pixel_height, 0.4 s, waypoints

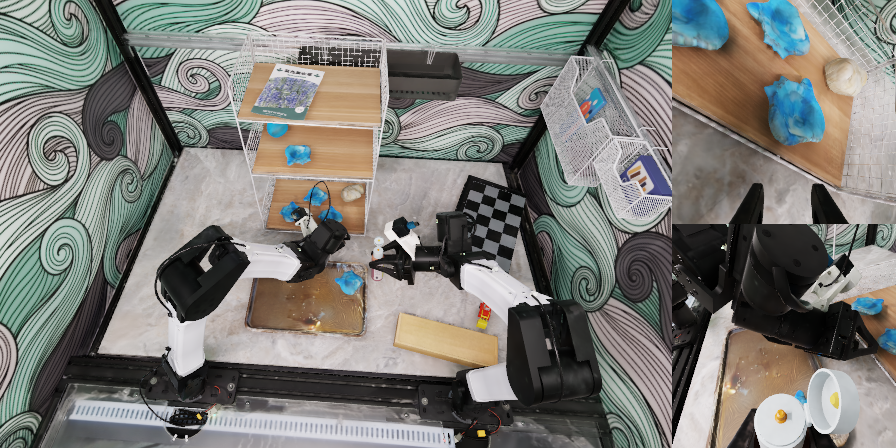R 97 734 397, -93 32 16, 23 21 95, 28. L -12 839 531, 18 60 78, 76 -58 27, 31. Camera 894, 1 83 56, 100 -1 0

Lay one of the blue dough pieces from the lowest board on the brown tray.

R376259160500500500472 L328234043497501508501
